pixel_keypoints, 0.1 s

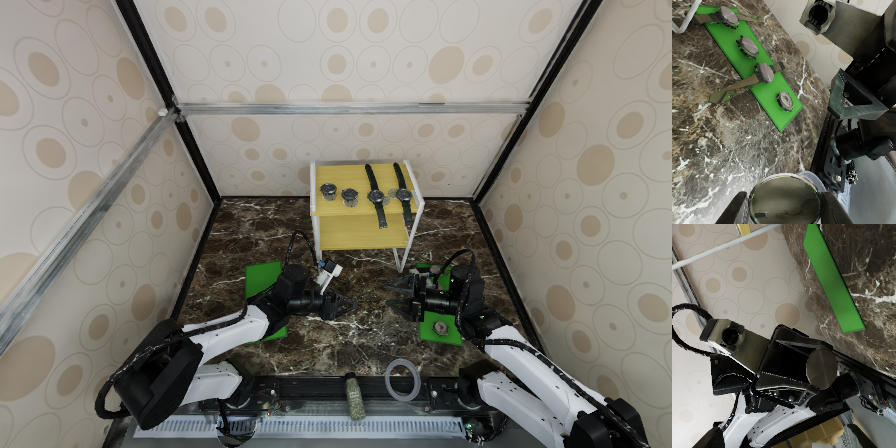R 143 185 723, -94 -6 33, 11 87 47, 62. L 38 216 753, 94 12 33, 32 4 -94, 39. Camera 876, 1 -64 -77

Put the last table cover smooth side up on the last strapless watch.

R593601515546576471544616476 L469609481516607454512597450
